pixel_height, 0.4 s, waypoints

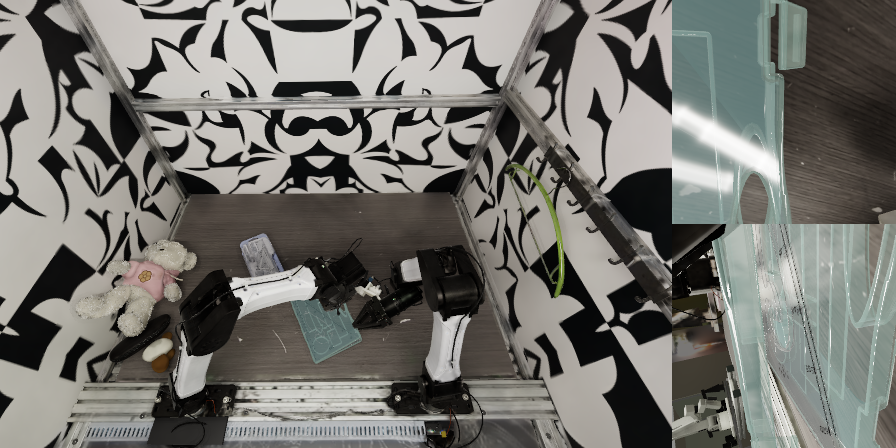R 63 839 297, -85 35 -38, 34 94 10, 20. L 15 828 379, 19 94 28, 86 -30 42, 7. Camera 889, 0 78 62, 100 0 0

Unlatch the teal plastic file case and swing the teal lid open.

R359325051518498467493 L341297062499501500493
